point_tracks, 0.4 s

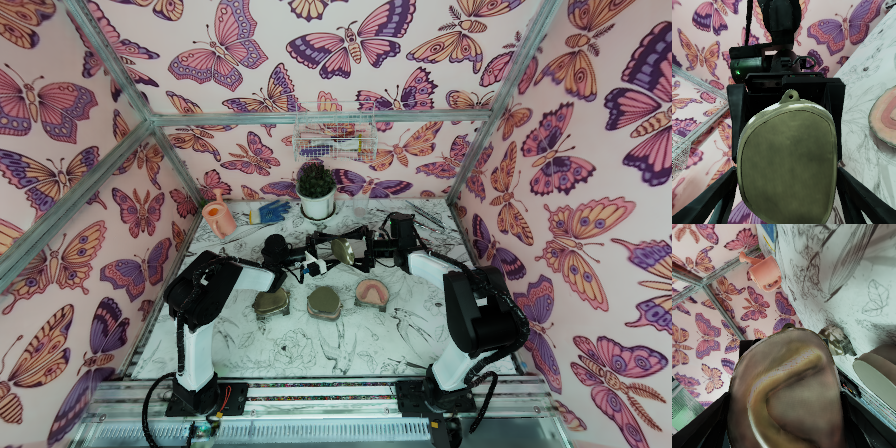R 33 79 751, -96 4 28, 14 93 33, 89. L 0 82 757, 98 -16 6, 14 93 34, 83. Camera 798, -1 -64 -77
0: (385.2, 248.7, 0.717)
1: (344.3, 233.2, 0.733)
2: (348.5, 264.4, 0.769)
10: (298.5, 256.3, 0.750)
11: (338.2, 264.1, 0.774)
12: (333.8, 234.9, 0.739)

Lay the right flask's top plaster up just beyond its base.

0: (390.6, 245.2, 0.719)
1: (350.1, 235.7, 0.746)
2: (354.7, 257.6, 0.775)
10: (296.9, 257.5, 0.747)
11: (337.0, 267.0, 0.774)
12: (332.1, 234.2, 0.735)
